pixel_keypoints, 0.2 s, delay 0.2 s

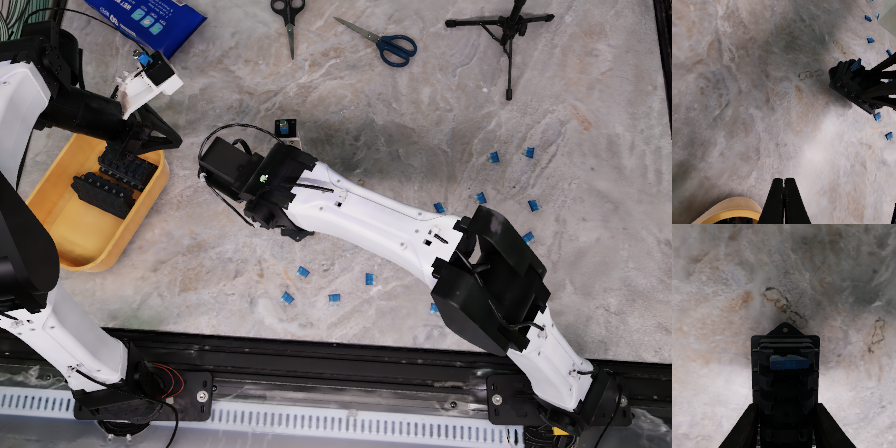R -62 -30 828, 5 -2 100, 100 -3 -5, 36. L -243 -125 809, 67 16 73, 45 69 -57, 0. Camera 845, -3 -31 -95

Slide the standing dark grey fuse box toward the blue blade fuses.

R495477500485478500513477501 L258338500339381500336369500
